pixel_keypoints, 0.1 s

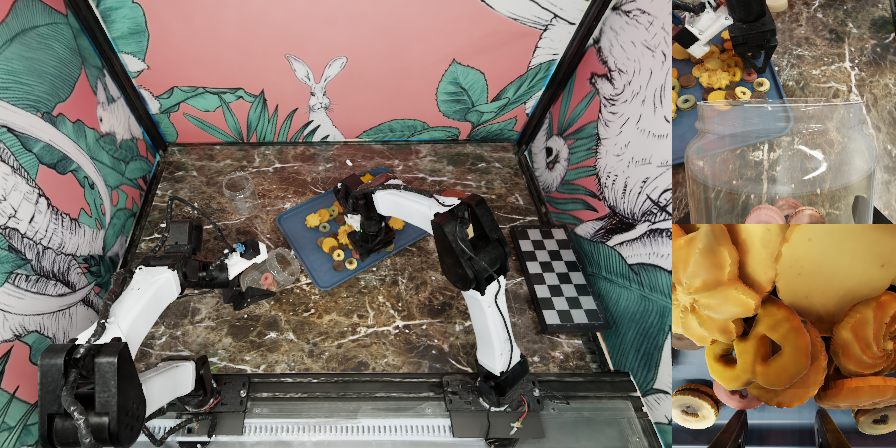R 87 76 967, 3 58 81, 87 -41 27, 42. L -153 115 817, 83 11 55, 26 79 -55, 82. Camera 871, -2 -55 -83

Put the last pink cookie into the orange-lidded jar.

R536501490521549492544531494 L375575500433597514428561486
